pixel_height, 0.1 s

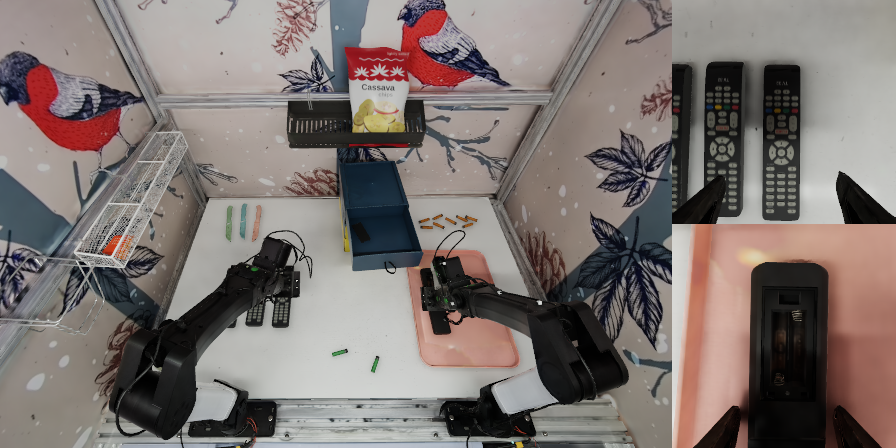R 290 861 425, -2 90 44, 100 0 4, 67. L -165 774 424, -1 89 46, 100 1 0, 79. Camera 880, -1 77 64, 100 1 0

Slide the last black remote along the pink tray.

R435298019500500500495 L279285107500500500501
